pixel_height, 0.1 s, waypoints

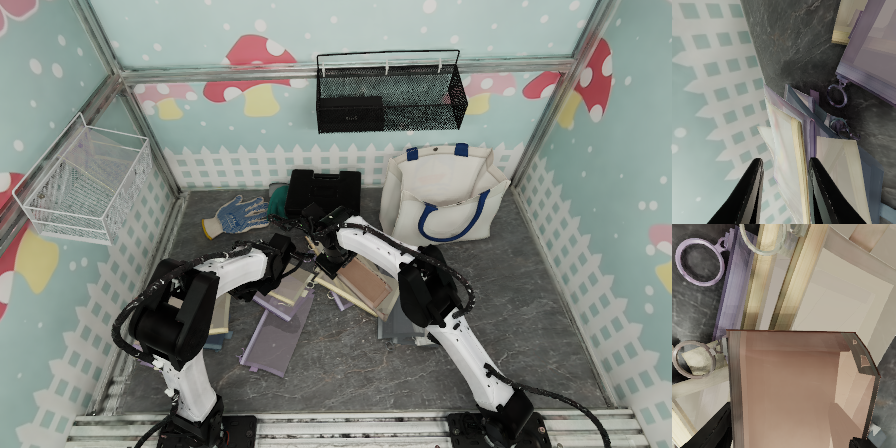R 3 847 563, 9 96 27, 69 -26 68, 65. L -297 790 475, -78 56 28, 51 83 -25, 30. Camera 886, -1 77 64, 100 1 0

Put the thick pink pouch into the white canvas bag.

R338256099501499501484 L222281096500501501501
